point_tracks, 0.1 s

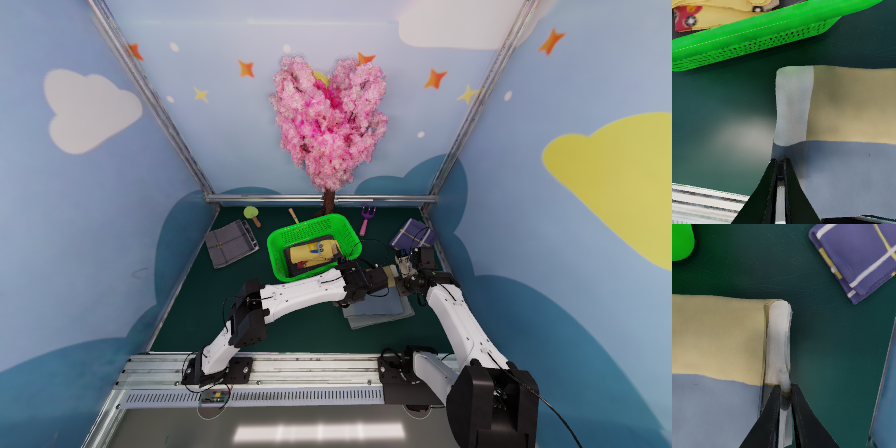R 251 222 735, 0 31 95, 98 -21 7, 10. L 28 250 704, -10 39 92, 98 -11 15, 9. Camera 805, 1 -65 -76
0: (416.3, 283.3, 0.621)
1: (399.9, 285.0, 0.734)
2: (407.5, 283.2, 0.736)
10: (349.3, 291.8, 0.595)
11: (348.0, 293.7, 0.707)
12: (339.9, 295.1, 0.702)

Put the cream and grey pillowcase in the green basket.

0: (416.5, 282.8, 0.622)
1: (401.5, 283.6, 0.736)
2: (406.6, 282.4, 0.738)
10: (349.4, 291.9, 0.597)
11: (346.6, 293.7, 0.709)
12: (341.2, 294.7, 0.706)
